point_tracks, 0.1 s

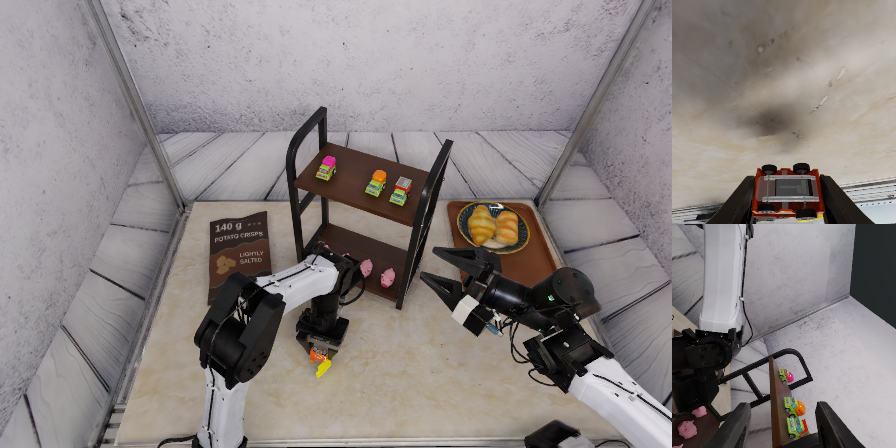R 161 68 635, -91 -39 13, 30 -84 -46, 46. L -35 288 874, -8 86 50, 95 22 -24, 42. Camera 893, 0 -67 -74
0: (505.1, 296.2, 0.619)
1: (426.1, 281.0, 0.650)
2: (442.8, 249.2, 0.620)
10: (323.7, 312.1, 0.814)
11: (333.5, 356.1, 0.867)
12: (307.6, 347.7, 0.881)

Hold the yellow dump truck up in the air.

0: (505.1, 296.2, 0.619)
1: (426.0, 281.1, 0.650)
2: (442.8, 249.1, 0.620)
10: (329.8, 313.2, 0.800)
11: (329.9, 357.6, 0.854)
12: (311.9, 344.4, 0.875)
